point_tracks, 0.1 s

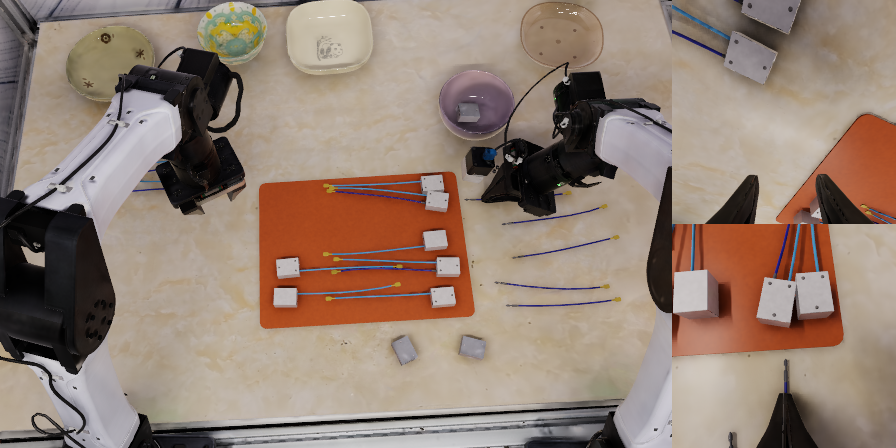R 235 -42 911, -54 31 78, 1 -93 37, 1. L -176 -36 863, 3 41 91, 88 -44 17, 40. Camera 853, -4 -37 -93
0: (556.3, 166.2, 0.817)
1: (491.3, 202.5, 0.907)
2: (490.1, 190.2, 0.915)
10: (193.5, 156.6, 0.754)
11: (232.9, 190.5, 0.868)
12: (194.9, 208.3, 0.858)

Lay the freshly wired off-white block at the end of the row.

0: (554.9, 167.2, 0.820)
1: (491.0, 203.9, 0.910)
2: (489.8, 192.0, 0.918)
10: (199.8, 162.5, 0.738)
11: (241.8, 198.0, 0.850)
12: (199.9, 207.0, 0.848)
